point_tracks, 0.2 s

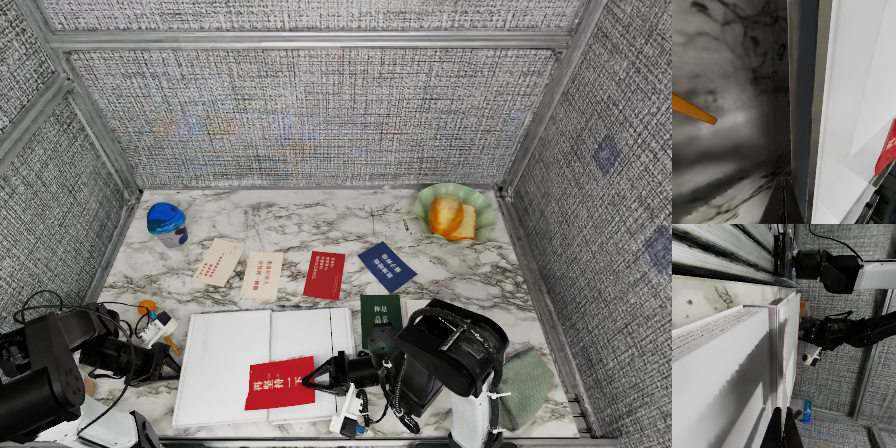R -56 321 800, -97 21 11, -22 -61 -76, 1. L -339 324 847, 64 49 60, 77 -42 -48, 0. Camera 888, 0 -64 -77
0: (366.3, 371.5, 0.787)
1: (310.1, 382.8, 0.808)
2: (307.3, 379.7, 0.792)
10: (126.0, 358.7, 0.775)
11: (181.9, 373.1, 0.842)
12: (176.6, 375.3, 0.851)

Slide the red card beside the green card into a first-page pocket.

0: (359.4, 370.8, 0.785)
1: (303.1, 380.8, 0.808)
2: (300.4, 377.8, 0.792)
10: (125.8, 359.0, 0.775)
11: (182.0, 373.2, 0.841)
12: (176.7, 375.4, 0.851)
